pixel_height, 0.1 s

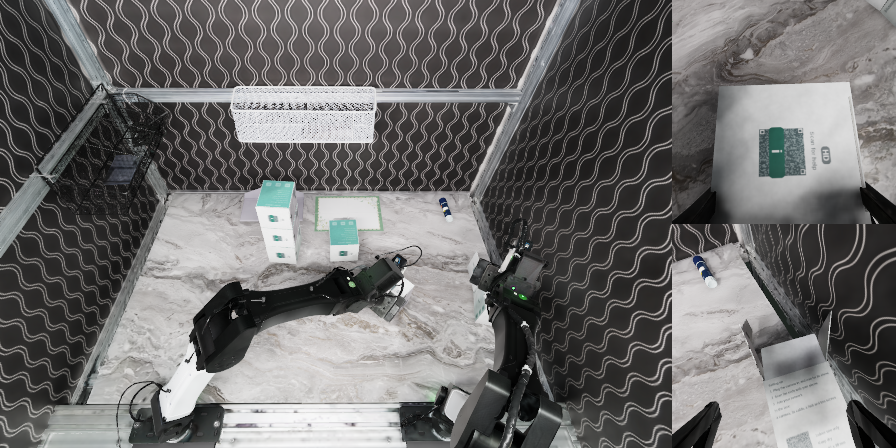R 427 734 426, 37 66 66, 87 0 -49, 92. L 137 804 411, 44 79 42, 71 -2 -70, 81. Camera 895, 1 78 63, 100 -1 0

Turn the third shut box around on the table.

R501277161 L384295083504497500494
